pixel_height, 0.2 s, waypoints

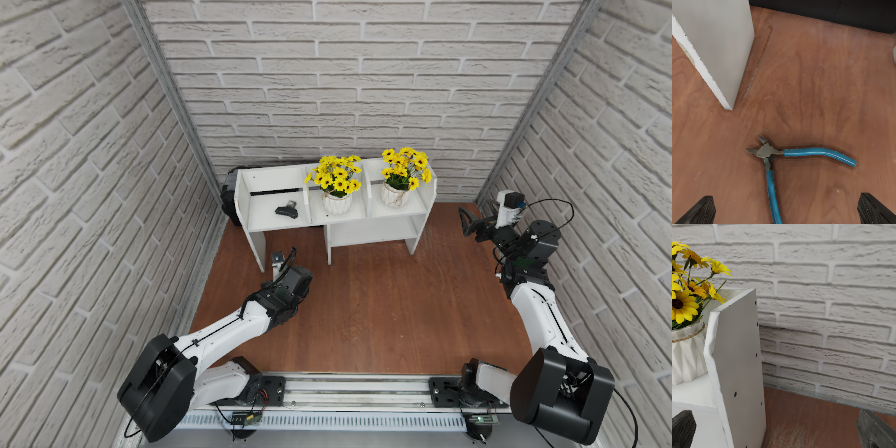R 390 547 520, -30 1 95, 95 1 30, 94. L -164 770 416, -21 64 74, 96 0 28, 83. Camera 885, 0 76 64, 100 0 0

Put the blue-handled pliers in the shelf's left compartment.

R477208338500500500501 L282286094502493502501
